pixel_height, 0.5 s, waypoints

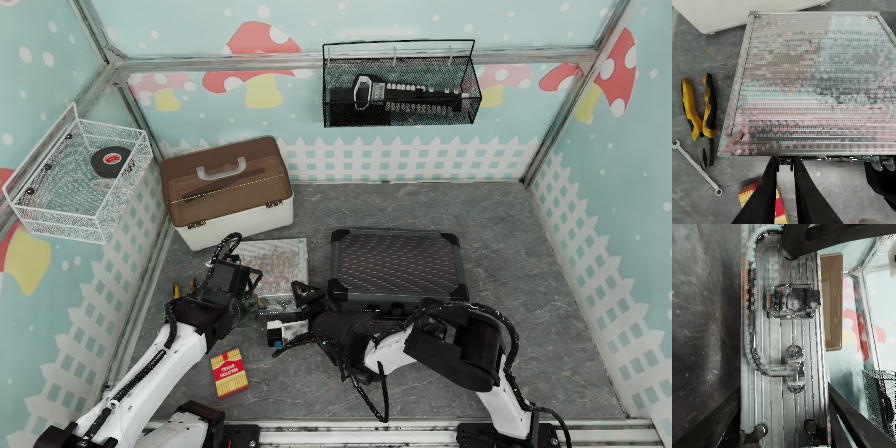R -97 801 418, -57 20 80, 2 -97 25, 65. L -220 775 378, -5 86 52, 100 1 7, 14. Camera 883, -1 78 62, 100 1 0

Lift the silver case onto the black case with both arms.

R292280160502500505459 L234295172500501499486
